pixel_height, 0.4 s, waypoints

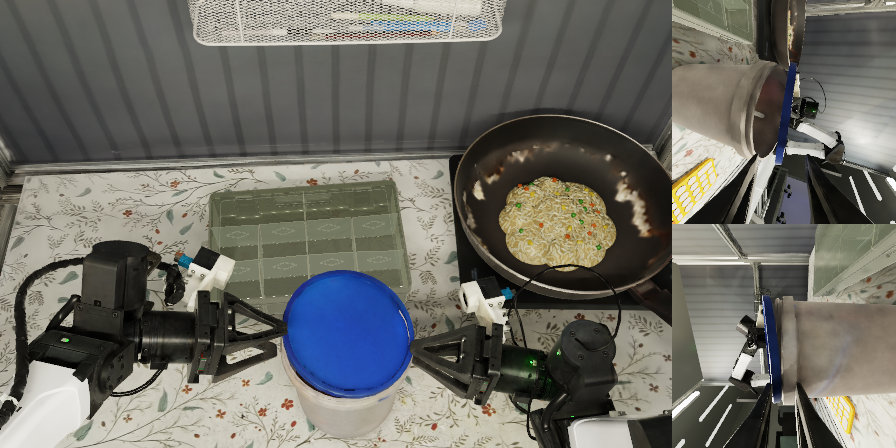R 91 757 329, -98 0 20, 0 100 -1, 23. L -85 708 325, 95 30 11, 29 -95 8, 48. Camera 921, -1 83 56, 100 1 0

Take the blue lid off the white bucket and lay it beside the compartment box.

R420353164500500500477 L286340203497501512501
